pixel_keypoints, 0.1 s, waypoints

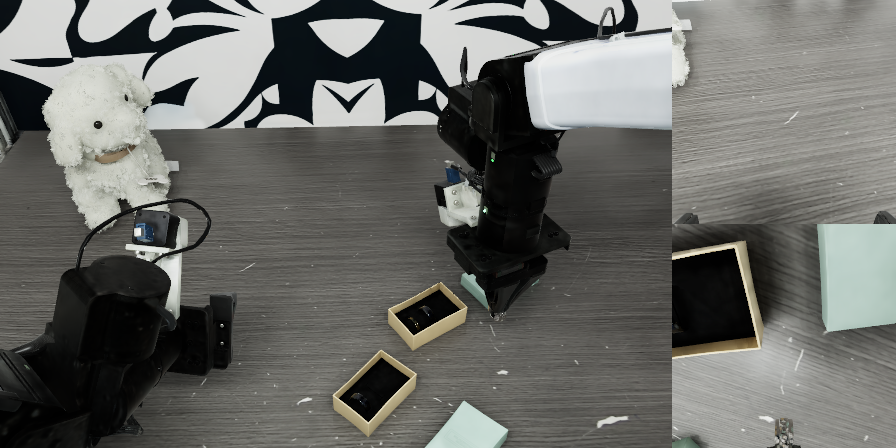R 171 79 659, 6 77 63, 92 -29 27, 7. L -149 78 646, 16 -28 95, 99 9 -14, 76. Camera 570, -4 -75 -66

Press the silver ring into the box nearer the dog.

R599499416584646427600628432 L305695500399620501316606499
